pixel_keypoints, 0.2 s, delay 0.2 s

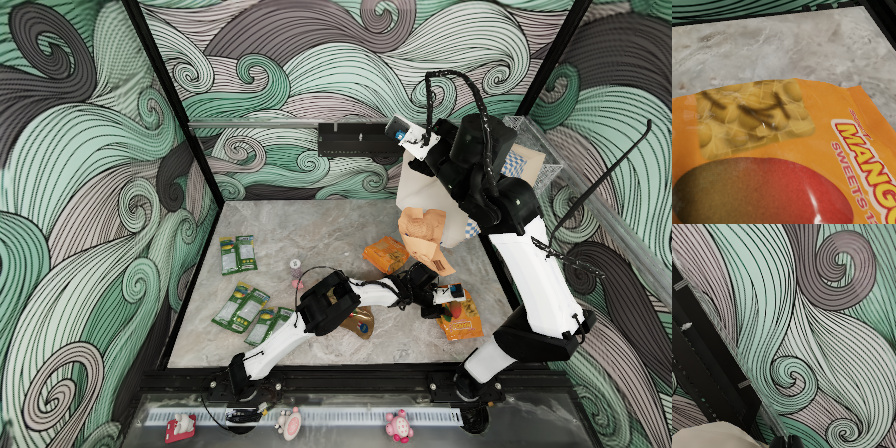R 174 -196 560, -19 -72 66, 48 -66 -58, 3. L 361 275 877, 84 44 31, -16 75 -64, 37. Camera 887, 0 -65 -76

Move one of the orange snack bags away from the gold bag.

R611408500581364497587353504 L584615517611645523609624517
